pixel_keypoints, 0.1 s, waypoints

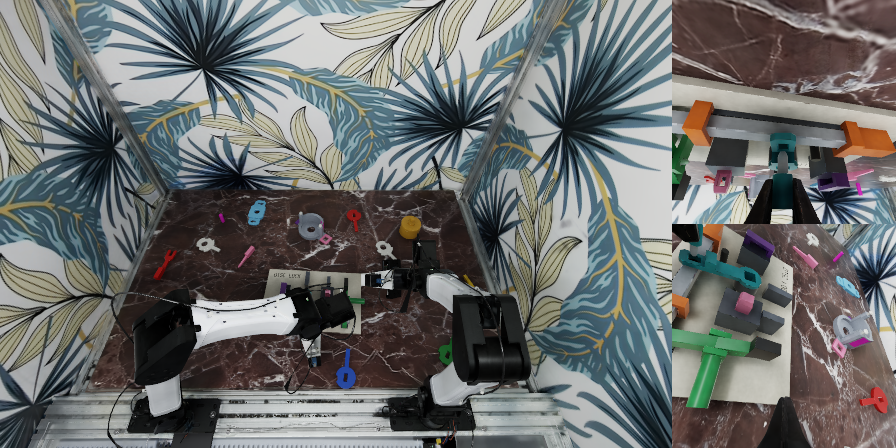R 90 152 900, -80 7 60, 0 -99 11, 0. L -76 240 853, -11 14 98, -98 15 -13, 13. Camera 890, 1 -62 -79

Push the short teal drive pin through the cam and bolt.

R571582499531585500531574499 L473643501469634502476632500
